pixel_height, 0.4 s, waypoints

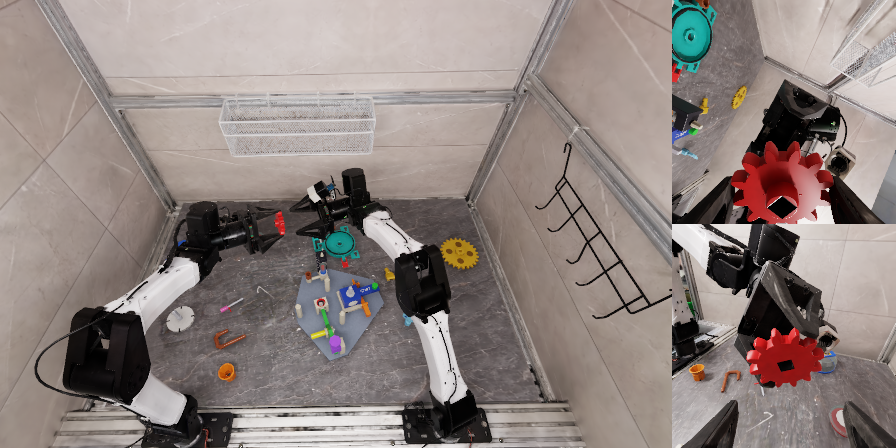R -108 649 549, -96 3 -29, -29 -6 96, 76. L -160 634 526, 85 20 49, -4 -90 44, 65. Camera 896, -1 77 64, 100 1 0

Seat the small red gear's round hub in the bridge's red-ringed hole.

R297220258502498501501 L277224259499501500490
